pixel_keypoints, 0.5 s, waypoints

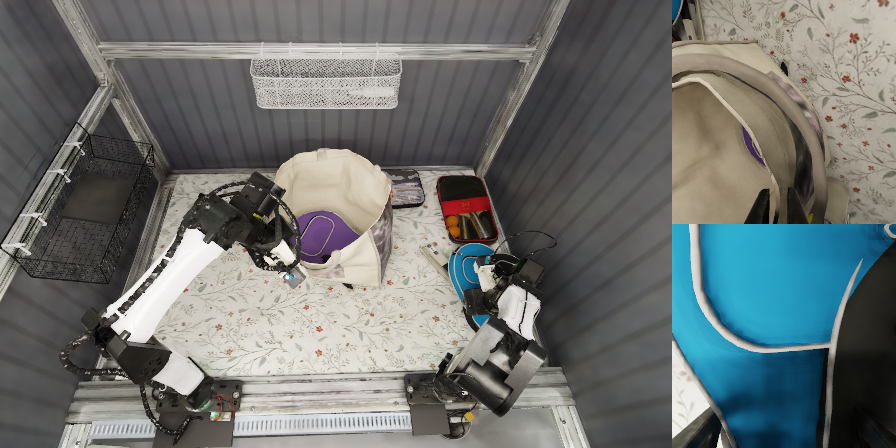R 397 211 971, -1 22 97, 99 -10 3, 81. L -102 61 789, 41 32 86, -74 67 10, 9. Camera 970, 1 -57 -82

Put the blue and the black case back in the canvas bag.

R656615496625619501658613490 L423517500451545499458536501
